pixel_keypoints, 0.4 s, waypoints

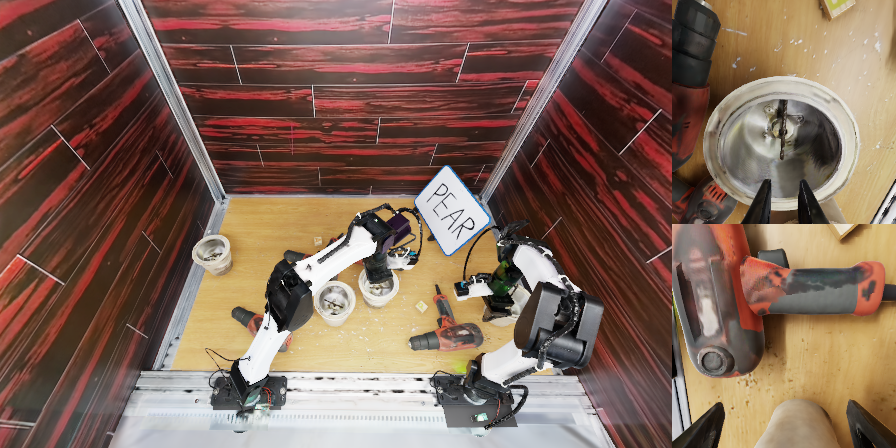R 426 241 836, -17 75 65, -6 -66 75, 84. L 121 161 841, 12 61 78, 17 76 -62, 17. Camera 897, -1 -63 -78

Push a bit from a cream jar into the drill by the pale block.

R664594491655665458633617482 L540549500542587503539574497
